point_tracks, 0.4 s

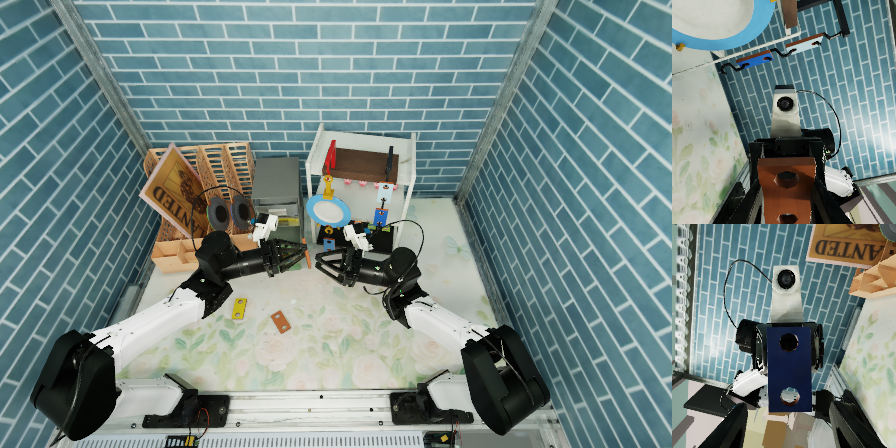R -35 88 708, -98 -19 1, -8 43 90, 59. L -81 64 718, 96 -20 18, 8 -43 -90, 34. Camera 894, 1 -64 -77
0: (371.5, 271.9, 0.707)
1: (321.6, 256.1, 0.673)
2: (320.4, 267.0, 0.744)
10: (250.4, 262.3, 0.697)
11: (301.6, 246.8, 0.694)
12: (302.2, 254.7, 0.742)

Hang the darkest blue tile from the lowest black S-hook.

0: (364.6, 270.6, 0.711)
1: (314.5, 254.8, 0.675)
2: (314.0, 265.7, 0.747)
10: (250.4, 262.3, 0.697)
11: (301.6, 247.4, 0.697)
12: (302.1, 254.4, 0.740)
